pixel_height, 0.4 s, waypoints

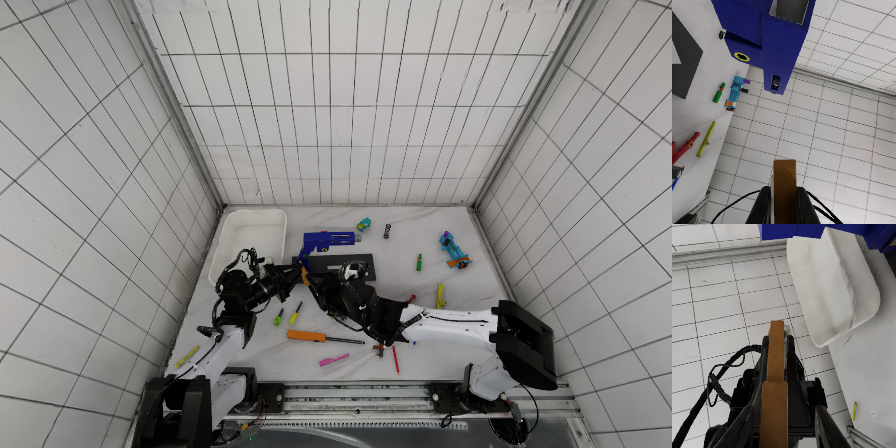R -66 665 358, -75 27 60, 13 96 -26, 36. L -103 675 406, 79 7 61, -11 -96 25, 11. Camera 893, 0 76 65, 100 0 0

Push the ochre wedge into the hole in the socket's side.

R311280235502499502499 L300269218500500500489
